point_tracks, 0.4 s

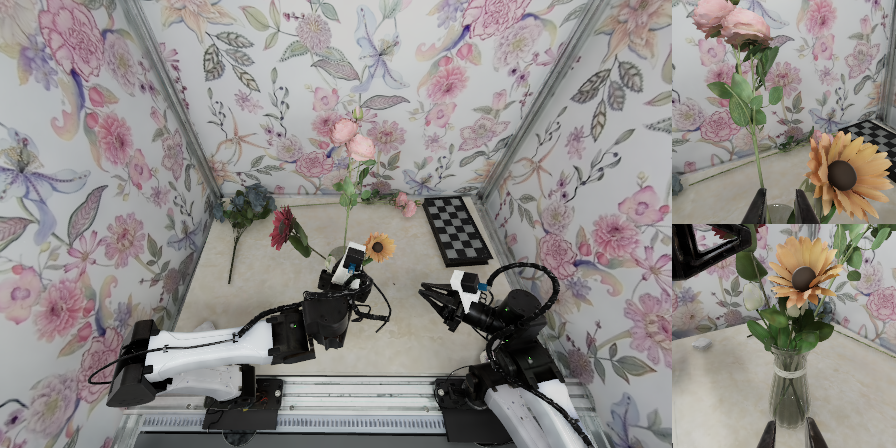R 209 154 655, -84 -37 39, 53 -65 54, 16. L 37 66 613, 27 -74 61, 95 30 -6, 17. Camera 882, 0 -64 -77
0: (479.5, 315.5, 0.608)
1: (422.8, 296.2, 0.645)
2: (428.5, 284.1, 0.665)
10: (338.6, 304.7, 0.539)
11: (361.3, 256.7, 0.612)
12: (345.0, 251.5, 0.614)

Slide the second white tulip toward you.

0: (479.5, 315.4, 0.608)
1: (422.9, 296.2, 0.645)
2: (428.5, 284.1, 0.665)
10: (339.3, 322.9, 0.578)
11: (359.3, 273.7, 0.646)
12: (343.6, 268.8, 0.646)
